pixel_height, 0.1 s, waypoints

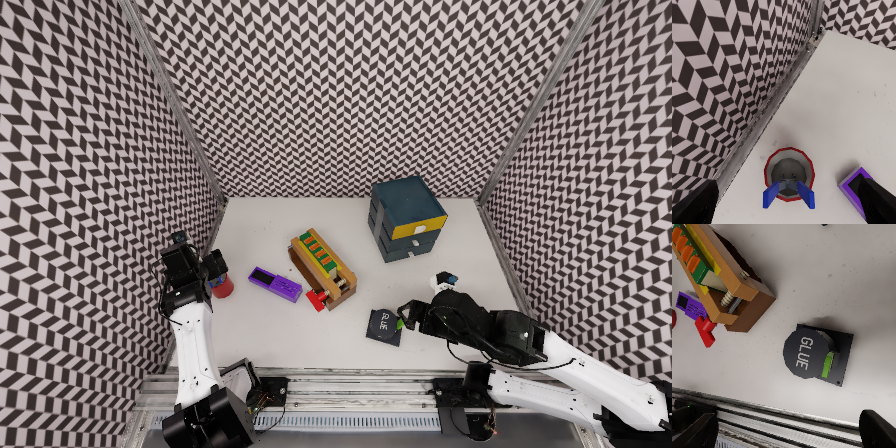R 196 690 254, -42 77 49, 87 49 -3, 90. L -392 678 399, -37 61 70, 88 0 47, 89. Camera 901, -1 78 62, 100 1 0

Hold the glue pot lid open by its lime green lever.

done
